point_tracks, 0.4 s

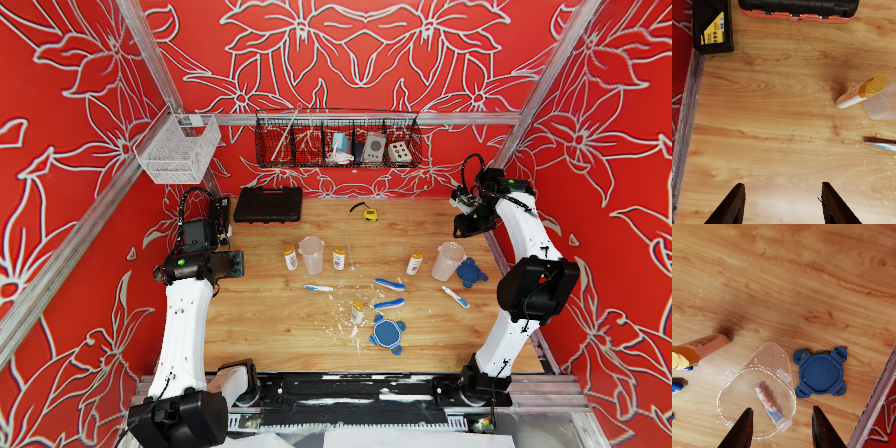R 399 29 860, -7 45 89, 95 -24 20, 41. L -288 111 750, -6 11 99, 100 -7 6, 51. Camera 873, 0 -65 -76
0: (482.9, 215.1, 0.753)
1: (453.6, 235.4, 0.854)
2: (470.1, 230.8, 0.866)
10: (215.4, 265.7, 0.631)
11: (245.1, 263.0, 0.753)
12: (219.0, 265.0, 0.748)

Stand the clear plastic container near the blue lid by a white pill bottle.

0: (489.6, 224.1, 0.748)
1: (459.0, 243.1, 0.849)
2: (476.0, 238.5, 0.861)
10: (215.4, 265.7, 0.632)
11: (245.3, 262.9, 0.753)
12: (218.8, 265.0, 0.748)
